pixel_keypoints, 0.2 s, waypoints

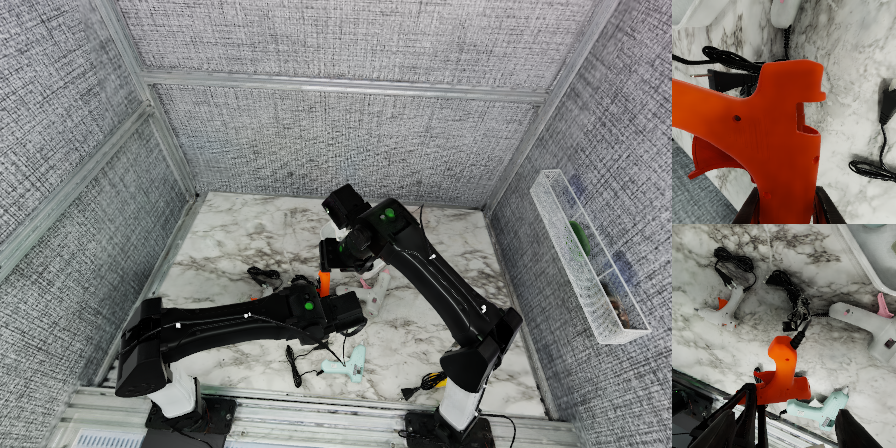R 0 95 707, -33 42 85, 94 4 34, 59. L -66 215 748, -11 13 99, 24 97 -10, 30. Camera 879, 2 -65 -76

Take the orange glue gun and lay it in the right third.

R517535506484561510512560505 L474639486474629492472617487
